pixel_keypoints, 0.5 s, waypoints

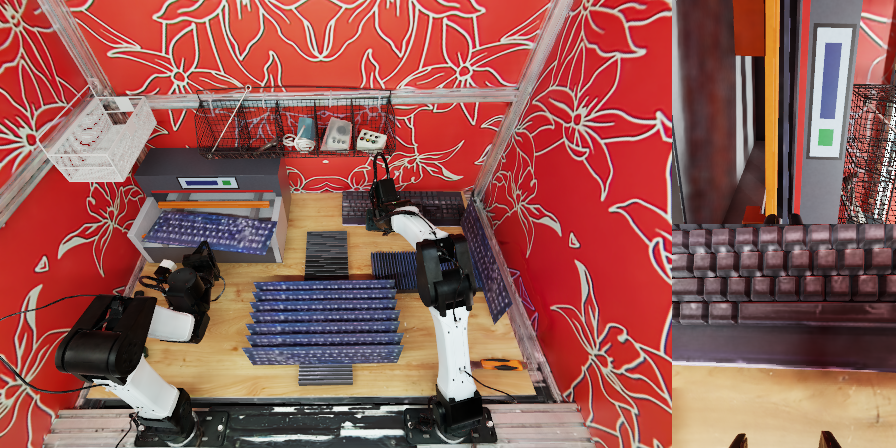R 134 -3 1056, -8 11 99, 100 5 7, 36. L -362 61 898, -16 -73 66, -3 -67 -75, 2. Camera 873, -2 -64 -76

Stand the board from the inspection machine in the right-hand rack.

R558502444530503435547509452 L359598427377534432378538426
